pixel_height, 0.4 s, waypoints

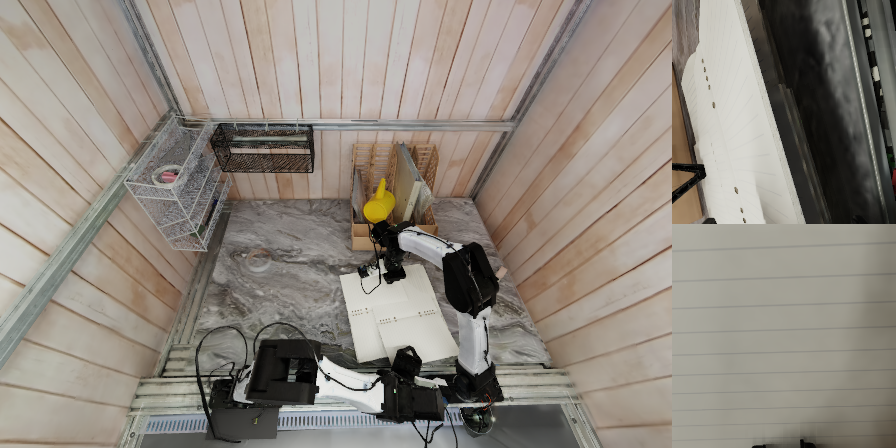R 193 856 448, 1 100 -10, -17 10 98, 17. L 212 825 186, 41 60 68, -18 79 -59, 58. Camera 884, 1 77 63, 100 -1 0

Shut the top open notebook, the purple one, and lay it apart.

R389280027500500500499 L415351115502521461499
